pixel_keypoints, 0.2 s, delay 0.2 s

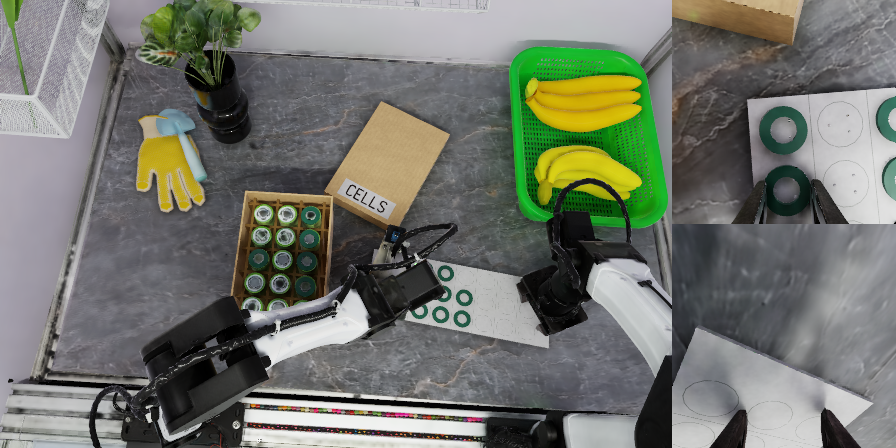R 356 158 882, -1 44 90, 36 84 -40, 50. L 81 106 894, 11 -11 99, 96 27 -7, 30. Camera 901, 0 -34 -94

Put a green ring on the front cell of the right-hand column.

R724601503686605504707662501 L519595300547579323523557328
